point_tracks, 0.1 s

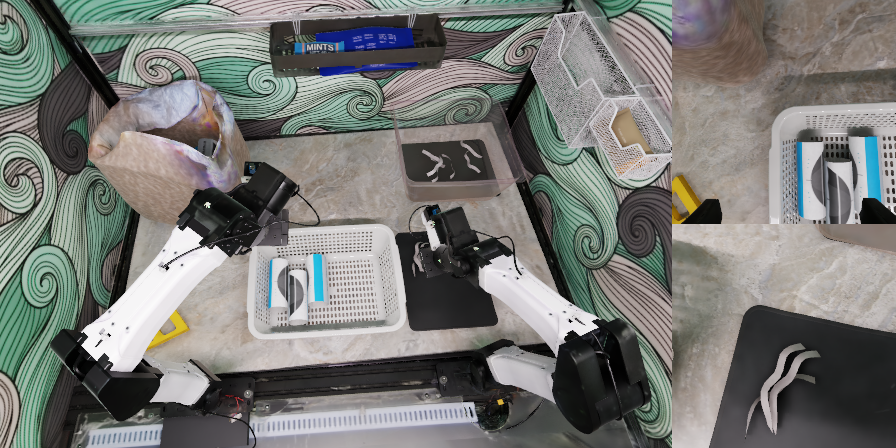R 230 79 904, -10 7 99, 96 -25 11, 35. L -157 4 742, -13 -2 99, 99 1 13, 77. Camera 919, -2 -49 -87
0: (451.3, 258.1, 0.785)
1: (420.7, 259.9, 0.901)
2: (441.9, 253.9, 0.907)
10: (250.6, 227.8, 0.623)
11: (281.5, 226.4, 0.749)
12: (231.3, 225.9, 0.736)

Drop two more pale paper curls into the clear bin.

0: (450.7, 260.0, 0.783)
1: (419.7, 259.0, 0.899)
2: (440.8, 253.6, 0.905)
10: (274.9, 256.7, 0.657)
11: (299.2, 259.8, 0.782)
12: (251.1, 261.2, 0.767)
